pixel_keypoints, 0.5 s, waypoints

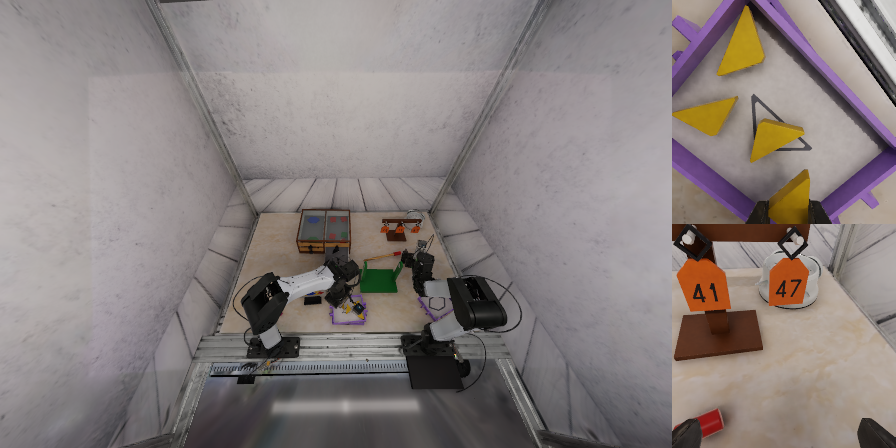R 397 143 939, 25 -44 86, 97 13 -22, 88. L 22 339 806, 15 74 65, -64 58 -50, 20. Camera 902, 0 -65 -76

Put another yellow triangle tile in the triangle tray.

R582565500 L501600528503624530507617522
